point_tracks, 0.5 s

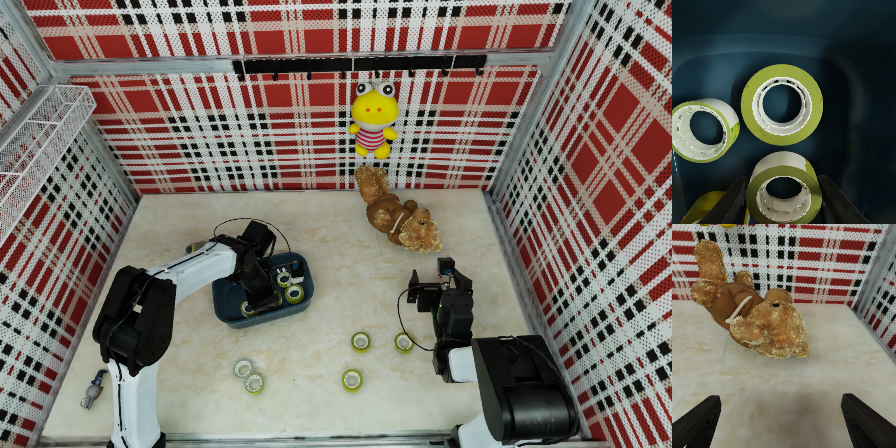R 236 120 918, 3 -60 80, 100 -2 -5, 86. L -165 189 983, 25 56 79, 29 73 -62, 48. Camera 904, -1 -63 -78
0: (444.5, 313.9, 0.822)
1: (412.3, 274.7, 0.921)
2: (457.4, 274.1, 0.915)
10: (251.8, 276.6, 0.888)
11: (274.1, 309.5, 0.962)
12: (269.0, 287.0, 1.004)

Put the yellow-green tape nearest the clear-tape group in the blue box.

0: (453.0, 309.6, 0.820)
1: (423.1, 269.4, 0.920)
2: (468.8, 271.4, 0.910)
10: (251.3, 275.9, 0.885)
11: (274.6, 311.7, 0.954)
12: (268.2, 283.6, 1.005)
